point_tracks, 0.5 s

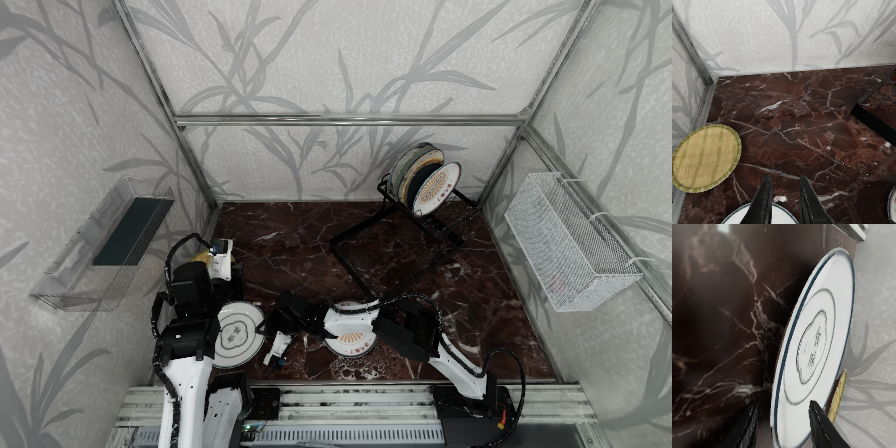R -220 326 862, -82 37 44, -57 -54 -62, 36. L -253 108 724, 8 -39 92, 100 7 -6, 18. Camera 897, 0 -64 -77
0: (293.2, 323.0, 0.809)
1: (269.9, 334.3, 0.879)
2: (256.4, 328.6, 0.845)
10: (214.3, 296.1, 0.614)
11: (243.9, 267.2, 0.723)
12: (229.3, 266.0, 0.725)

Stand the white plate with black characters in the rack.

0: (289.5, 323.6, 0.807)
1: (267.0, 334.5, 0.879)
2: (253.1, 328.9, 0.845)
10: (214.3, 296.1, 0.614)
11: (244.0, 267.2, 0.723)
12: (229.2, 266.0, 0.725)
